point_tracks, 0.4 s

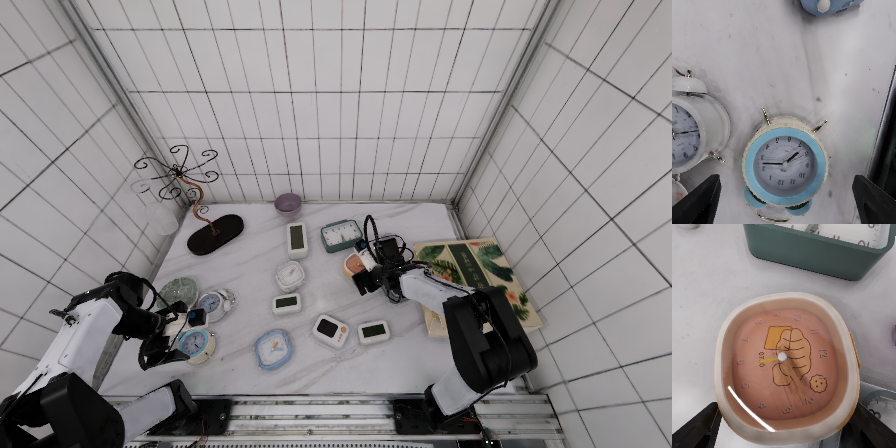R 100 162 846, -31 15 94, 82 -45 34, 90. L -387 297 676, 34 56 75, 21 74 -65, 91. Camera 800, 0 -65 -76
0: (384.6, 274.9, 0.734)
1: (353.3, 282.7, 0.828)
2: (379.7, 265.1, 0.865)
10: (146.1, 325.7, 0.586)
11: (183.5, 361.1, 0.640)
12: (190.5, 317.5, 0.712)

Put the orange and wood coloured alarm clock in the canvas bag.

0: (379.8, 275.9, 0.710)
1: (354.4, 270.9, 0.826)
2: (386.8, 265.6, 0.834)
10: (146.1, 325.7, 0.586)
11: (183.5, 361.5, 0.639)
12: (190.6, 317.3, 0.712)
